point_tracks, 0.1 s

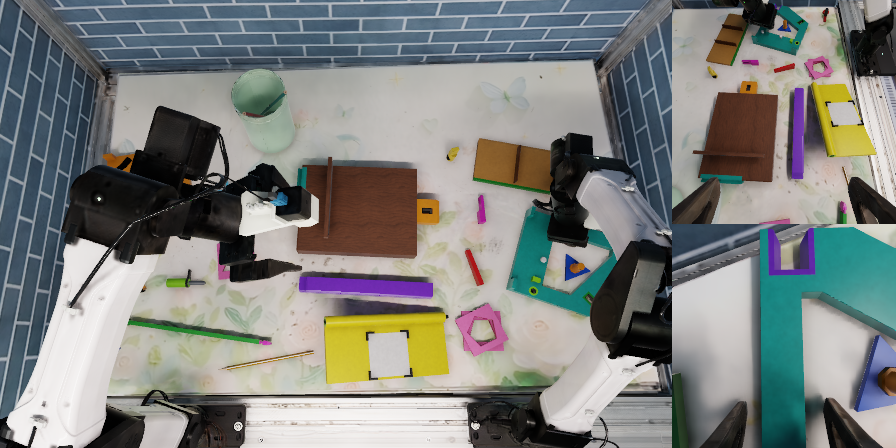R 485 12 867, 48 38 79, -34 91 -23, 54. L -59 11 575, 72 18 67, 0 97 -26, 92. Camera 868, -2 -26 -97
0: (570.8, 205.6, 0.772)
1: (577.6, 213.3, 0.875)
2: (569.7, 246.6, 0.859)
10: (210.3, 215.0, 0.495)
11: (290.9, 273.7, 0.560)
12: (293.1, 193.0, 0.589)

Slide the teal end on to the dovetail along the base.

0: (570.9, 205.7, 0.774)
1: (578.2, 213.5, 0.876)
2: (570.5, 246.6, 0.860)
10: (210.3, 215.1, 0.495)
11: (290.9, 273.8, 0.560)
12: (293.1, 193.1, 0.589)
